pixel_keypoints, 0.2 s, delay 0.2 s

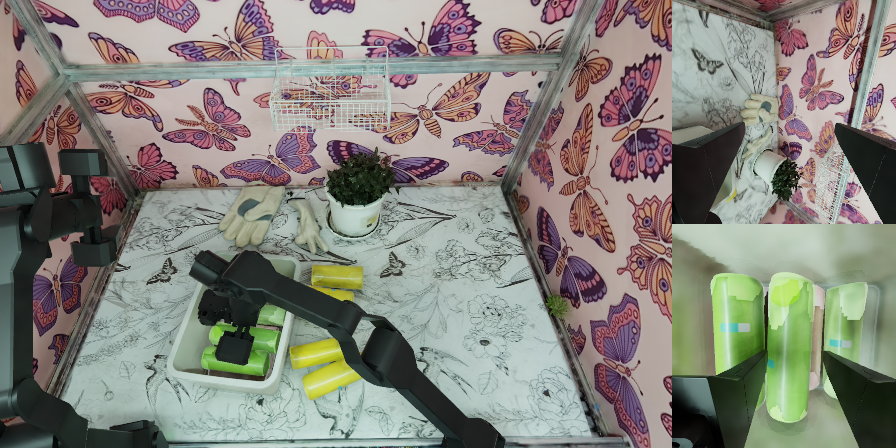R -195 223 837, -20 60 78, 13 -77 62, 51. L -393 -40 696, 1 -21 98, 1 -98 -21, 86. Camera 883, -1 -63 -77

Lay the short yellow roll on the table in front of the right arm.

R416612476406685464418618489 L234486500276422500283510500
